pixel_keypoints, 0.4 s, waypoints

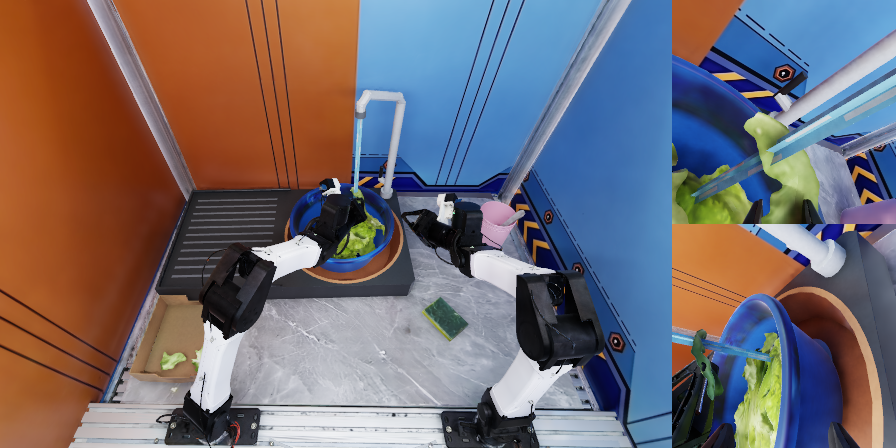R 210 -8 914, -57 -33 76, 58 50 65, 51. L 63 -60 939, 43 -48 76, 71 -35 -62, 20. Camera 860, 0 -65 -76

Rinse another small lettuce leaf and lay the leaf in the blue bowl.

R608518500567485497580506503 L502495494524476513514478501
